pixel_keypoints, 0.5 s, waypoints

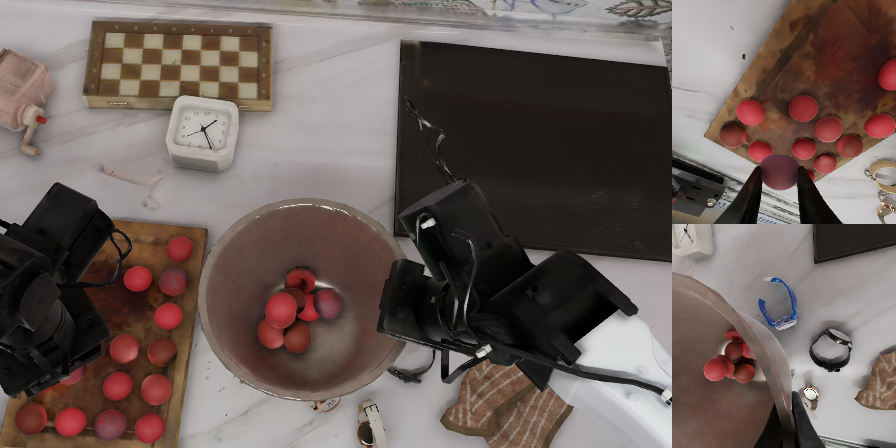R 63 84 746, -34 11 93, 91 30 30, 8. L -273 142 765, -9 45 89, 80 -50 33, 30. Camera 863, 8 -42 -90

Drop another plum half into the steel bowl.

R624626500554623501572631498 L277577318337609351289647362
